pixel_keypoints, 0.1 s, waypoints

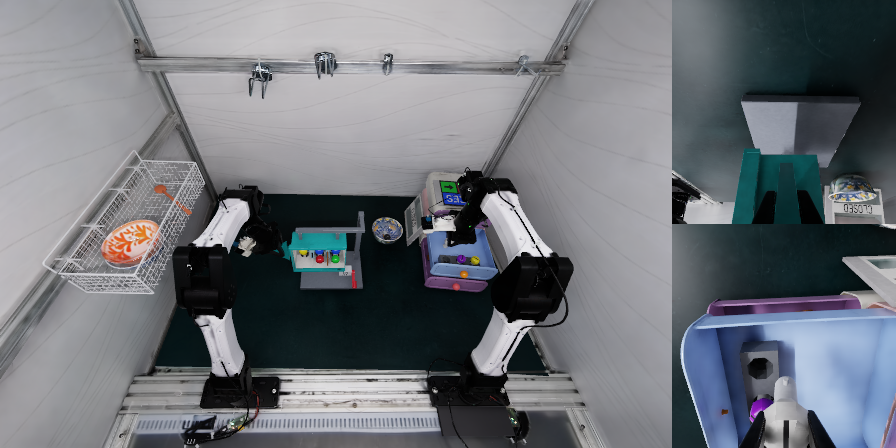R 358 52 846, -5 55 83, 14 -82 55, 24. L -177 89 864, 41 60 69, -1 -75 66, 10. Camera 865, 1 -64 -76

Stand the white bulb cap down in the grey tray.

R631499512618542504616529501 L422509500446538495444546503
